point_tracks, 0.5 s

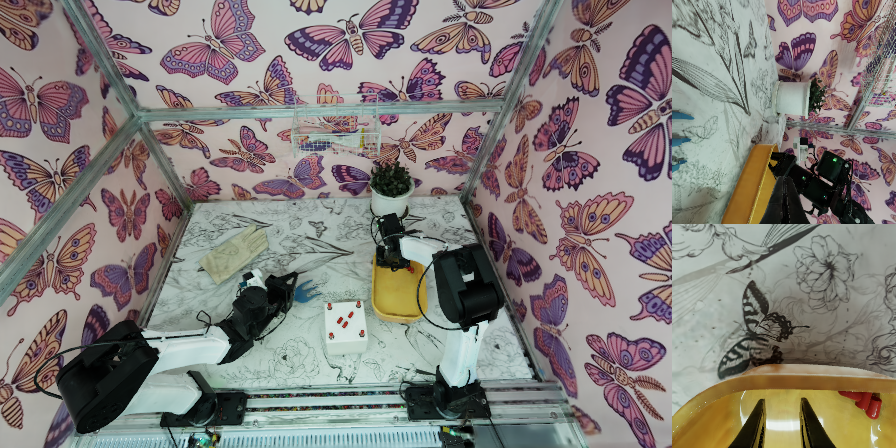R 181 127 986, 5 32 95, 100 2 -6, 25. L -118 146 828, 44 -52 73, 8 -79 -61, 0. Camera 874, -2 -65 -76
0: (394.6, 253.8, 0.872)
1: (382.9, 261.5, 0.987)
2: (396.5, 261.9, 0.984)
10: (268.4, 306.6, 0.740)
11: (294.3, 273.3, 0.822)
12: (294.3, 278.1, 0.834)

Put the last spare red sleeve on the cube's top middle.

0: (393.9, 254.6, 0.877)
1: (381.6, 262.3, 0.992)
2: (395.1, 262.6, 0.990)
10: (268.4, 306.7, 0.741)
11: (294.3, 273.3, 0.822)
12: (294.3, 278.1, 0.834)
